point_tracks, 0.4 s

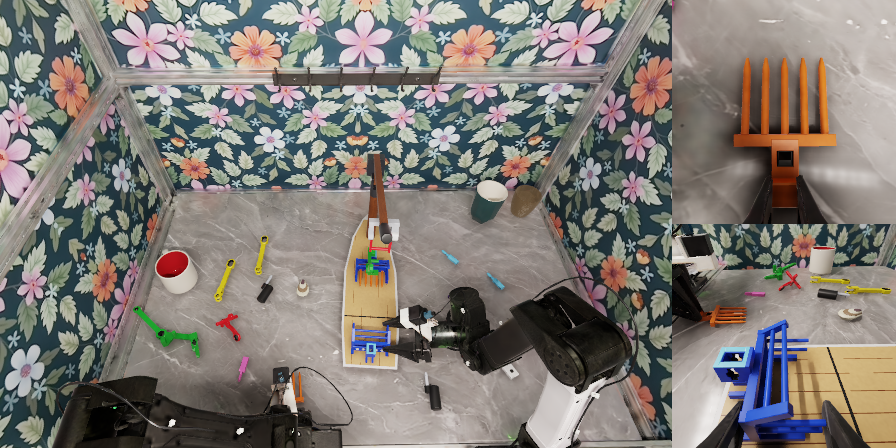R 119 252 877, -96 11 24, 7 -78 62, 55. L -99 403 810, -6 17 98, 99 -9 7, 18. Camera 900, 0 -63 -78
0: (444.2, 334.2, 0.848)
1: (389.4, 352.8, 0.854)
2: (388.8, 321.0, 0.900)
10: (283.8, 440.1, 0.692)
11: (297.2, 417.1, 0.811)
12: (279.0, 419.4, 0.808)

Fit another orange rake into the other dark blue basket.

0: (444.0, 334.4, 0.848)
1: (389.2, 350.6, 0.857)
2: (388.6, 323.6, 0.897)
10: (282.0, 437.5, 0.674)
11: (292.9, 414.8, 0.793)
12: (279.9, 416.4, 0.791)
